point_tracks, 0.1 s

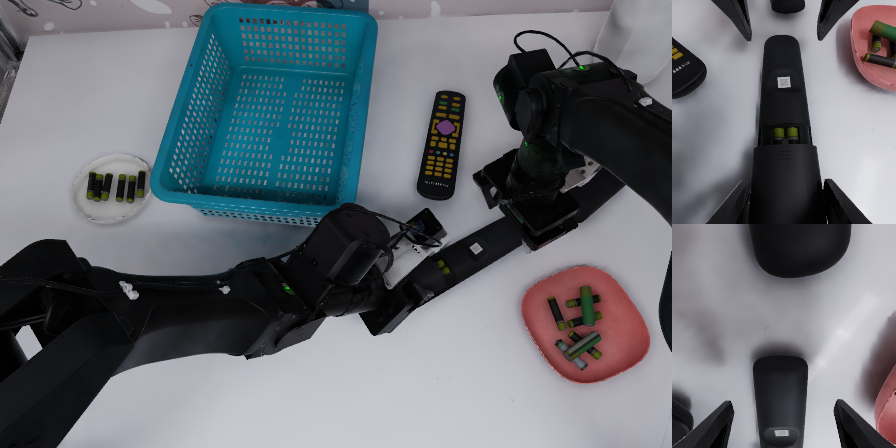R 231 -1 763, 3 48 88, 50 75 -43, 71. L 96 69 738, 68 -1 73, 49 75 -45, 49. Camera 724, -3 -47 -88
0: (537.9, 171.4, 0.658)
1: (491.4, 197.4, 0.783)
2: (535.4, 250.0, 0.744)
10: (348.3, 287.7, 0.650)
11: (427.2, 301.3, 0.723)
12: (397.2, 257.8, 0.754)

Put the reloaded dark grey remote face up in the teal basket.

0: (533.9, 176.5, 0.674)
1: (488.9, 201.3, 0.799)
2: (531.7, 253.4, 0.759)
10: (348.3, 287.5, 0.650)
11: (424.7, 298.0, 0.725)
12: (399.3, 261.0, 0.751)
